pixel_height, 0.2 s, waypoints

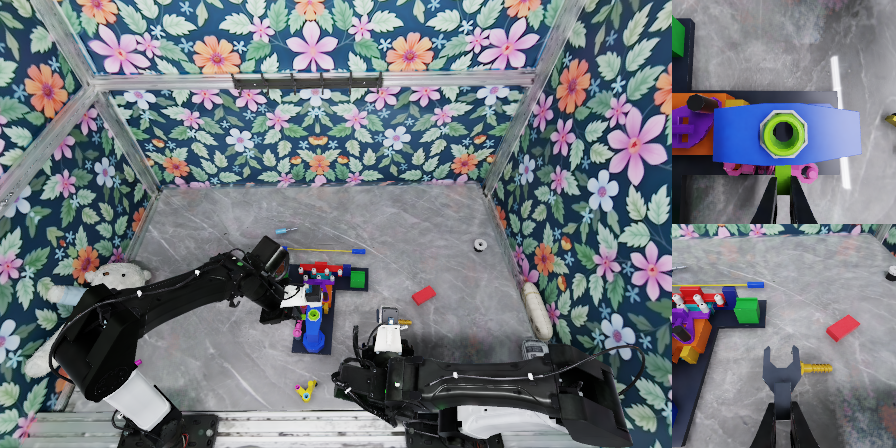R 97 764 294, 6 52 85, 100 -1 -6, 11. L -106 800 356, 50 86 -4, -7 -1 -100, 10. Camera 883, -1 78 62, 100 1 0

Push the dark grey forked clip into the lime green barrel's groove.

R368336131504483503489 L297315083500500500490
